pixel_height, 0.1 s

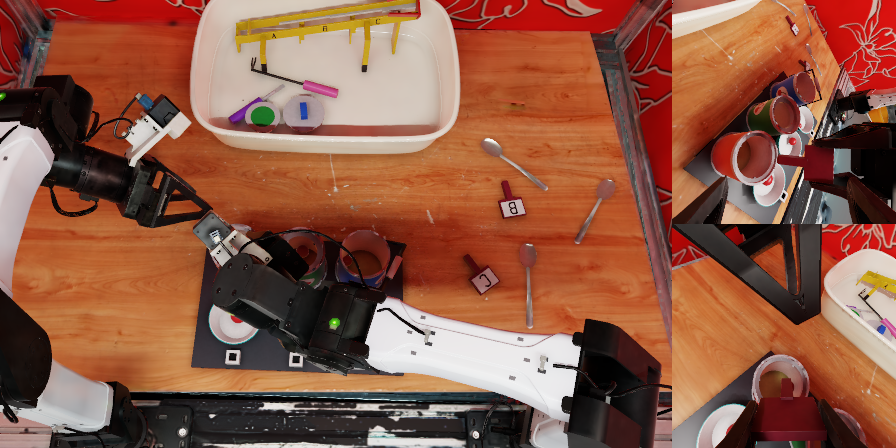R -106 681 235, -48 58 65, 71 -18 68, 41. L -168 654 294, 82 57 -3, 45 -68 -59, 80. Camera 860, 3 93 37, 100 -3 0

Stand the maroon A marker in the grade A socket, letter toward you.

R238277173483524498459 L169195221510480514501
